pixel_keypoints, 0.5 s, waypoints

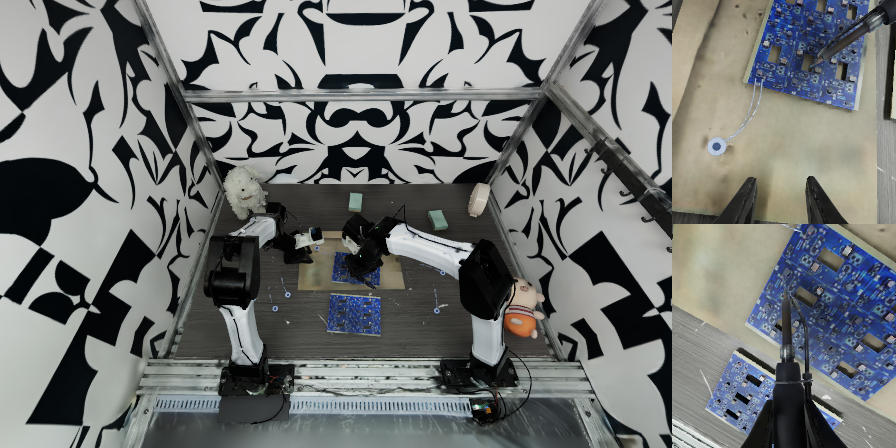R 62 154 895, -25 56 79, 87 -23 43, 23. L -93 111 970, 60 44 67, 13 77 -63, 33. Camera 900, 0 -60 -80

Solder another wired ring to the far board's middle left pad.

R532548498517576504522573493 L444561443471569483458553476
